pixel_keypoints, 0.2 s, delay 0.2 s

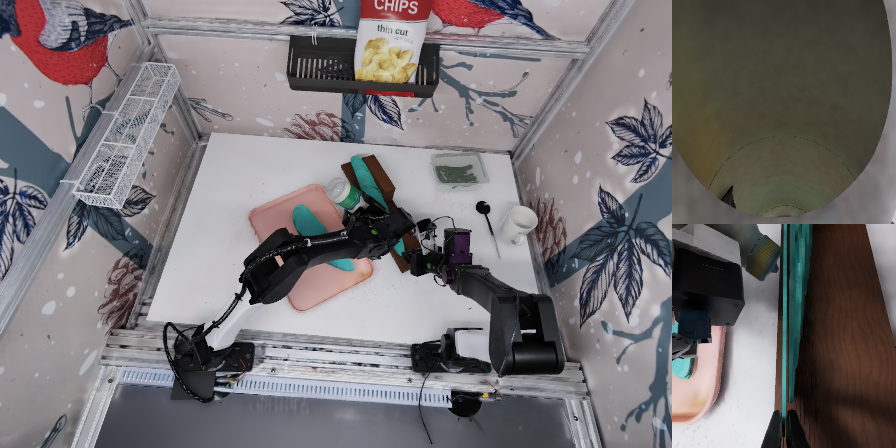R 203 90 1015, -55 -13 82, 83 -16 53, 2. L 57 -63 995, -31 -65 70, -67 67 32, 62. Camera 969, 2 -50 -87

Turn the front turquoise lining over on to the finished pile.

R591561475565544493568543485 L496476503473448489480430500
